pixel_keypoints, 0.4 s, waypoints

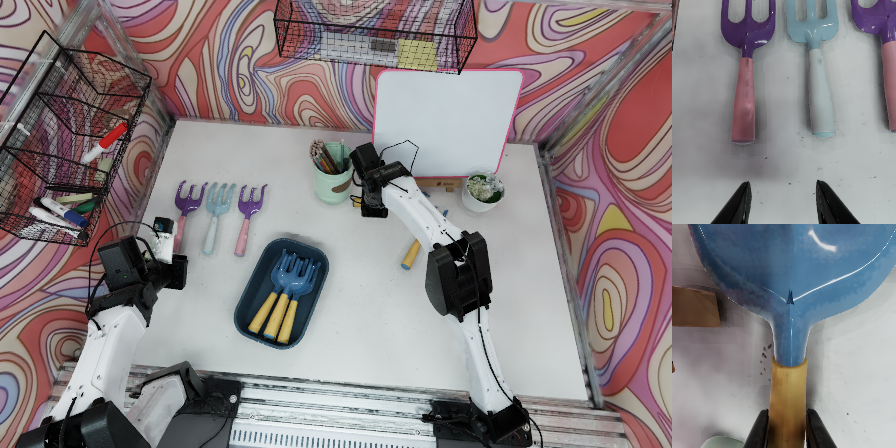R 101 -57 952, 4 12 99, -6 99 -11, 22. L -365 79 804, -2 -24 97, 99 14 6, 43. Camera 857, 2 -43 -90

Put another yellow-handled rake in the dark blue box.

R535457362531463379532475382 L316582500357554500327549500
